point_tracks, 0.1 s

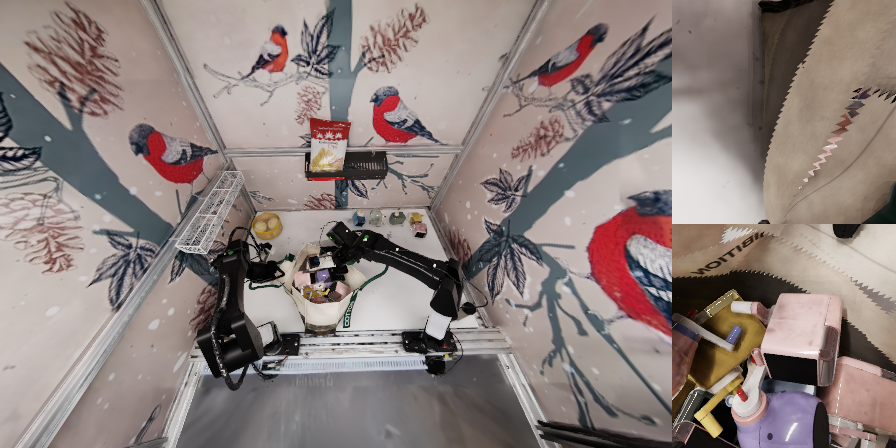R -46 176 722, -61 55 58, -31 -83 46, 88. L -224 204 760, 53 32 79, 84 -32 -44, 10. Camera 884, 0 -65 -76
0: (343.6, 255.9, 0.652)
1: (328.0, 283.7, 0.697)
2: (320.1, 257.1, 0.747)
10: (254.7, 270.7, 0.666)
11: (283.3, 273.6, 0.753)
12: (277.9, 275.2, 0.766)

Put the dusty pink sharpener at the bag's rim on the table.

0: (334.7, 260.5, 0.682)
1: (319.4, 286.2, 0.728)
2: (312.8, 259.9, 0.776)
10: (254.7, 270.7, 0.666)
11: (282.8, 273.8, 0.754)
12: (278.4, 275.0, 0.765)
